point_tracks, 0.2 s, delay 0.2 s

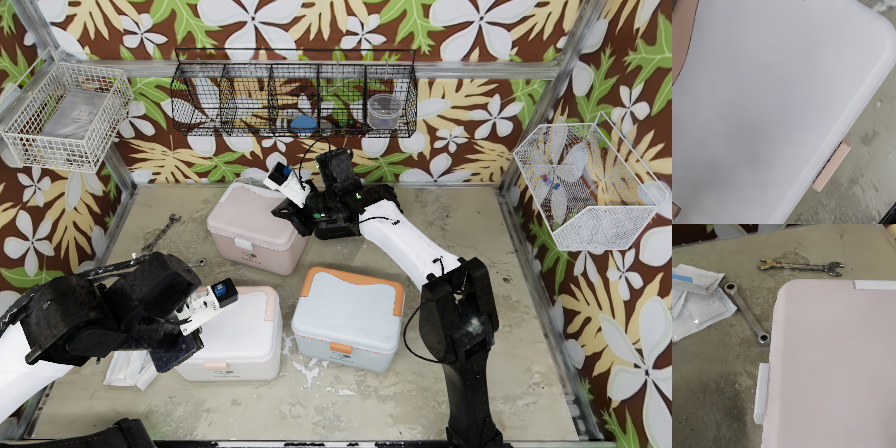R -126 -23 838, -85 12 52, 26 -75 61, 0. L -231 177 642, 16 31 94, 53 77 -35, 0. Camera 876, 0 -63 -78
0: (324.0, 205.1, 0.776)
1: (275.5, 216.8, 0.832)
2: (278.8, 209.9, 0.844)
10: (150.0, 328.2, 0.529)
11: (197.1, 337.8, 0.638)
12: (192.1, 327.2, 0.645)

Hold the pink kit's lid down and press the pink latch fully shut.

0: (310.3, 197.3, 0.830)
1: (264.3, 207.8, 0.882)
2: (267.5, 201.5, 0.894)
10: (188.7, 280.5, 0.618)
11: (219.8, 292.2, 0.731)
12: (218.3, 281.6, 0.737)
